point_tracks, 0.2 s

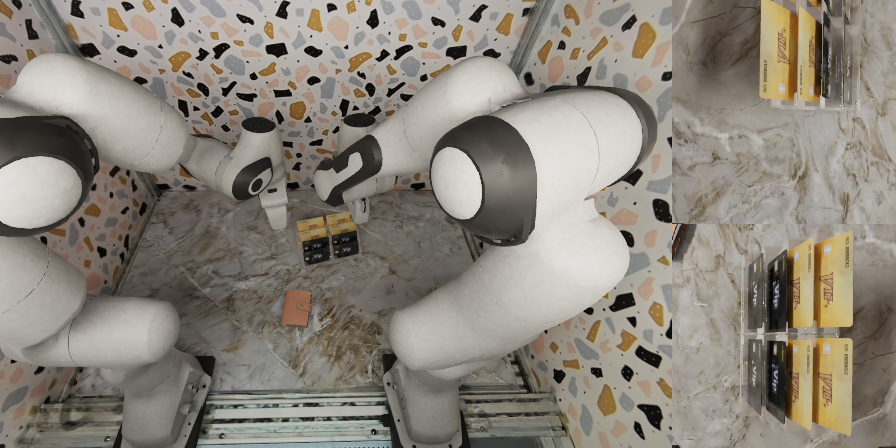R 37 -56 898, -4 60 80, -27 -78 56, 78. L -171 -40 881, -4 59 81, 29 78 -55, 78. Camera 868, 2 -65 -76
0: (352.5, 173.9, 0.802)
1: (354.1, 217.6, 0.870)
2: (344.0, 192.0, 0.925)
10: (269.2, 179.5, 0.784)
11: (278.1, 223.2, 0.854)
12: (271.8, 196.7, 0.908)

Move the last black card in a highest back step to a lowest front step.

done
